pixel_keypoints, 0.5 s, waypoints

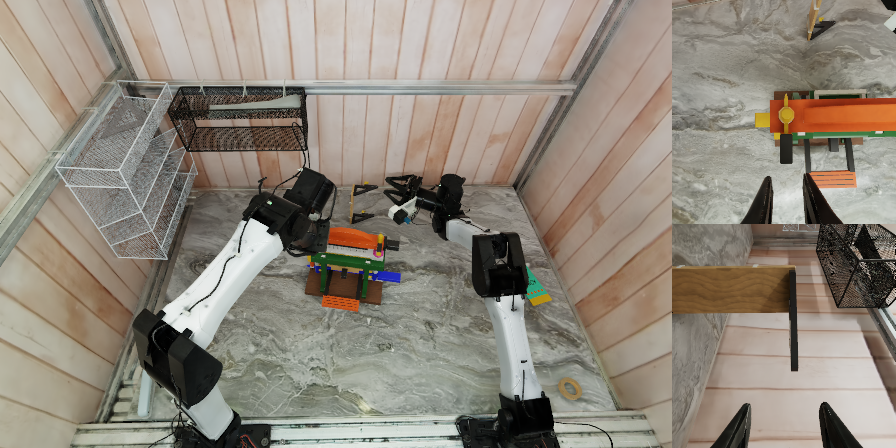R 158 -112 1073, -89 -36 30, 0 -64 -77, 49. L -59 33 796, 7 17 98, 99 13 -10, 22. Camera 887, 0 -63 -78

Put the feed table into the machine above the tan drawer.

R585462493545456494548429486 L464511500481524501465520500
